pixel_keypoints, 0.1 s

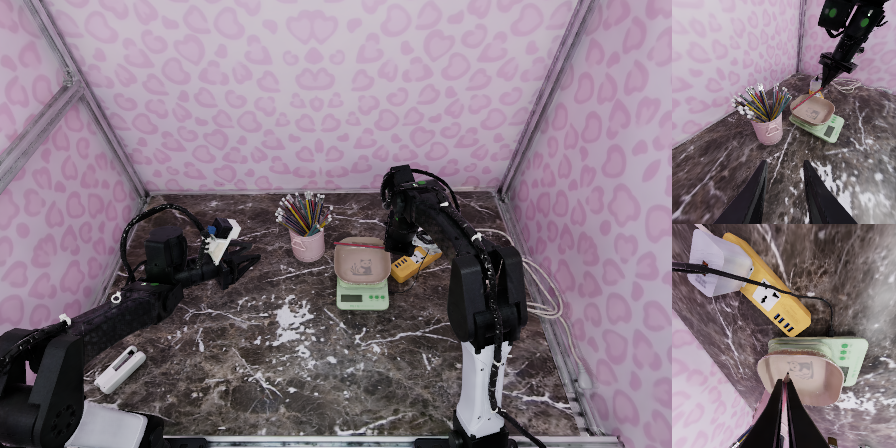R 144 55 941, -5 44 90, -18 88 -44, 5. L -189 64 855, 78 -24 58, 59 61 -53, 38. Camera 886, -2 -64 -76

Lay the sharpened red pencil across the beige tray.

R572510518558532515557541519 L363568500423557498409530502
